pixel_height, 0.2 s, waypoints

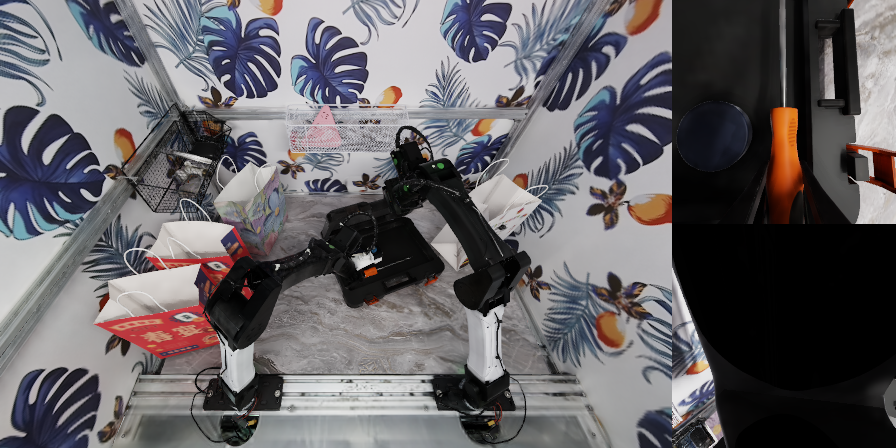R 165 553 531, -17 86 48, 31 51 -80, 36. L 76 740 372, 48 86 14, 35 -4 -94, 32. Camera 798, 0 78 63, 100 0 0

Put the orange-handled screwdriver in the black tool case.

R388196260509500505464 L364272057503498502468
